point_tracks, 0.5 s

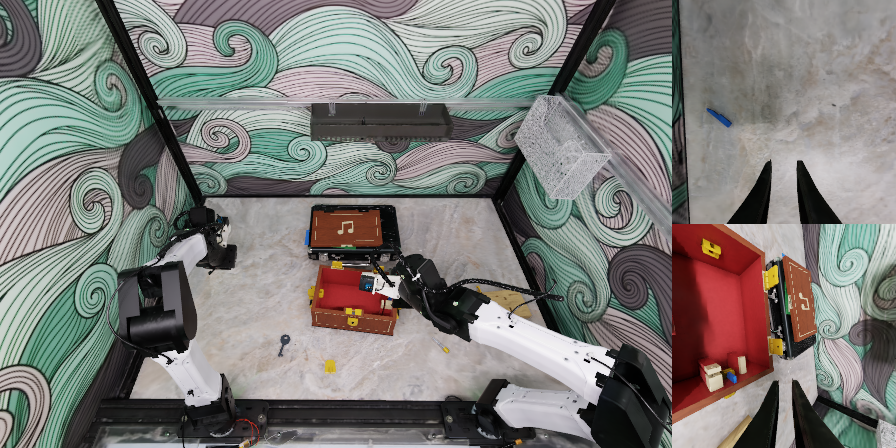R 140 127 802, -26 -18 95, 14 -98 -15, 15. L -328 113 953, -2 31 95, 100 3 1, 26. Camera 871, 0 -65 -76
0: (416.1, 293.1, 0.688)
1: (390.9, 281.3, 0.804)
2: (393.2, 268.0, 0.799)
10: (212.0, 252.9, 0.839)
11: (233.6, 262.1, 0.954)
12: (218.2, 261.5, 0.953)

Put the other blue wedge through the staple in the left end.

0: (416.1, 293.1, 0.688)
1: (390.9, 281.4, 0.804)
2: (393.3, 267.9, 0.799)
10: (202.2, 250.4, 0.871)
11: (215.2, 254.5, 0.990)
12: (200.3, 259.5, 0.976)
